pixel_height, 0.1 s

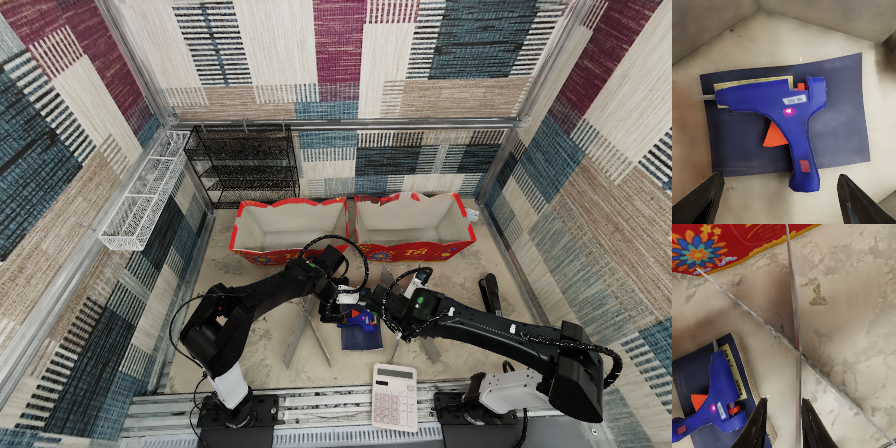R 184 758 326, 19 82 53, 90 7 -43, 26. L 19 820 355, 47 88 -4, -14 3 -99, 85. Camera 903, -1 77 64, 100 1 0

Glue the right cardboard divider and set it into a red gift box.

R410311142500503492499 L347311078497503499499
